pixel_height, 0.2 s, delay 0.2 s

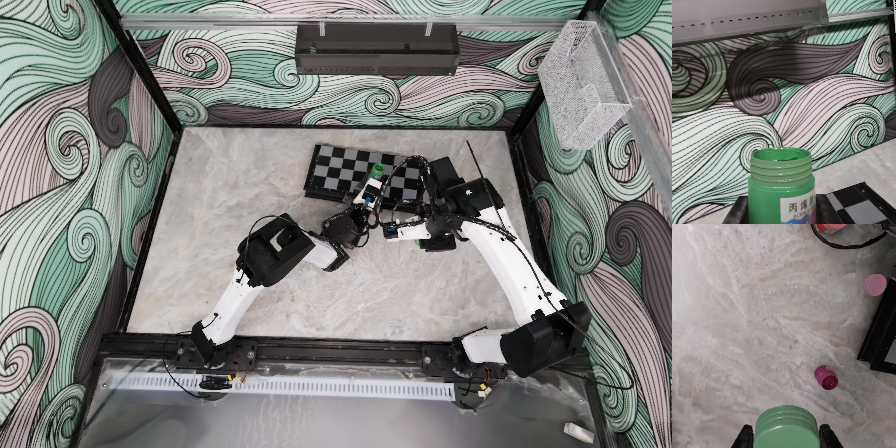R 185 786 374, -14 98 16, -9 -17 98, 33. L 86 819 568, 40 -26 88, 91 23 -35, 32. Camera 995, -2 89 46, 100 2 0

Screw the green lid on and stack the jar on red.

R445224245508449506467 L415215176500530500468
